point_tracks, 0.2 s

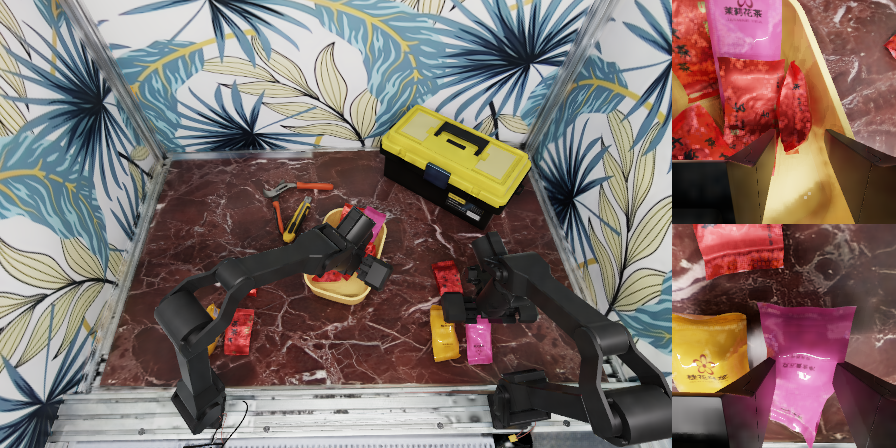R 318 213 844, 2 55 83, 100 -1 -2, 33. L 59 92 898, 38 18 91, 81 41 -42, 36. Camera 869, -2 -55 -83
0: (496.2, 298.6, 0.744)
1: (466.4, 319.6, 0.844)
2: (490.5, 319.5, 0.843)
10: (342.5, 258.2, 0.789)
11: (370.8, 268.3, 0.886)
12: (351.2, 257.7, 0.910)

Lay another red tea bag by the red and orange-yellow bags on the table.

0: (496.2, 298.6, 0.744)
1: (474.0, 319.5, 0.844)
2: (483.0, 319.5, 0.844)
10: (344.0, 260.3, 0.803)
11: (372.1, 270.2, 0.900)
12: (351.8, 259.2, 0.925)
